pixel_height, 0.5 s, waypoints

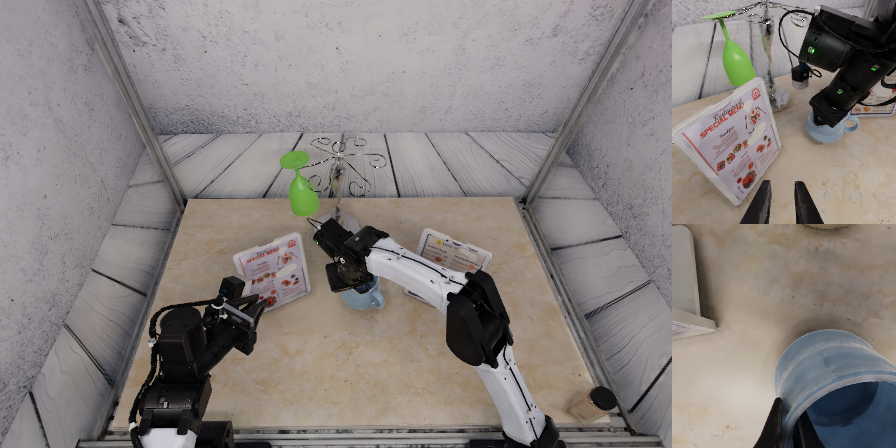R 27 807 510, -7 95 31, 96 -1 27, 8. L -153 661 368, 48 29 83, 87 -1 -50, 15. Camera 903, 0 75 66, 100 0 0

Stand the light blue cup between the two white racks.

R346286075497500499492 L258303242500500500499
